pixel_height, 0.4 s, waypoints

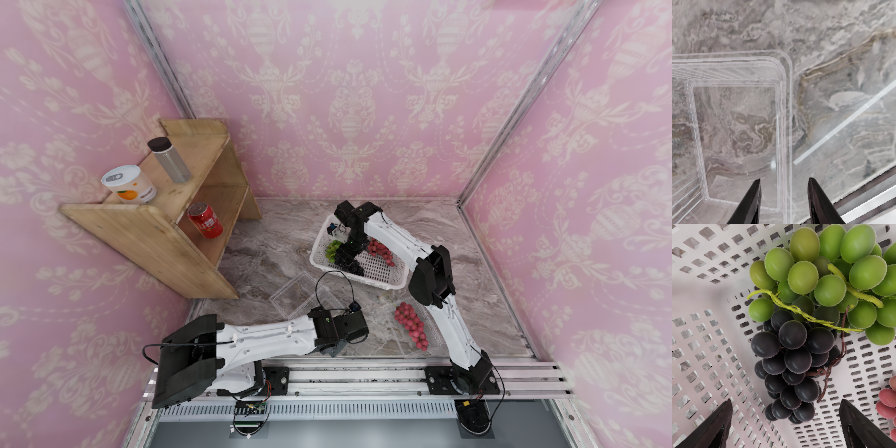R 52 712 424, -15 99 -2, 63 11 76, 78. L -15 744 172, 3 96 28, 68 18 -71, 35. Camera 798, 0 77 63, 100 0 0

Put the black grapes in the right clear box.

R350266013495506494501 L331332044501501499486
